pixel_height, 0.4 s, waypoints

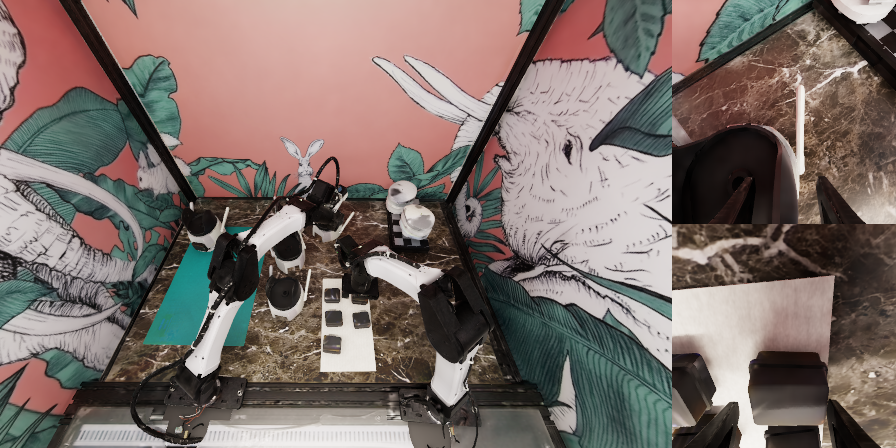R 79 754 324, 0 100 -1, 100 0 -7, 65. L 6 689 593, 39 77 51, 79 1 -61, 46. Camera 795, 1 77 64, 100 -1 0

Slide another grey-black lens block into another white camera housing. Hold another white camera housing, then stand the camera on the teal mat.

R359296041500501500460 L336219107500500500455
